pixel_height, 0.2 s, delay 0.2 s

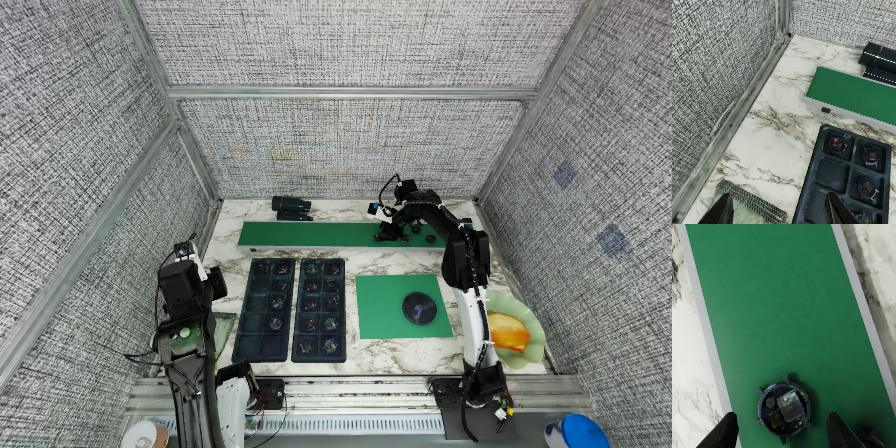R 173 815 639, -50 86 14, 29 1 96, 52. L -326 618 348, -32 54 78, 92 0 38, 52. Camera 885, 0 77 64, 100 -1 0

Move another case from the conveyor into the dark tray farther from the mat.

R381234062500500500499 L204275267500500500501
